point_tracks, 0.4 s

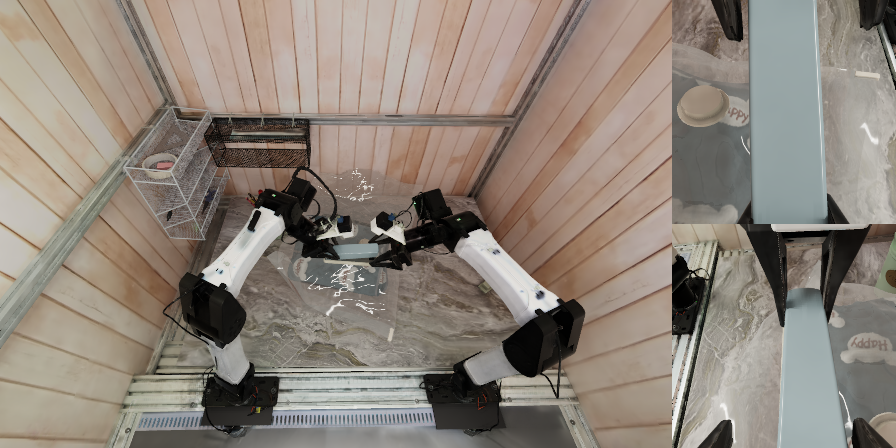R 101 75 724, -85 33 41, 4 -74 67, 66. L -2 76 752, 67 52 53, -8 76 -64, 32. Camera 881, 1 -63 -78
0: (417.9, 238.6, 0.675)
1: (374.7, 266.1, 0.695)
2: (373.1, 239.8, 0.753)
10: (303.4, 229.7, 0.689)
11: (334.6, 259.6, 0.736)
12: (336.1, 244.1, 0.769)

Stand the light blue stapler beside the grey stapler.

0: (413.0, 238.9, 0.679)
1: (369.4, 263.9, 0.707)
2: (369.7, 237.6, 0.761)
10: (303.3, 229.7, 0.688)
11: (334.7, 257.9, 0.739)
12: (335.9, 245.5, 0.765)
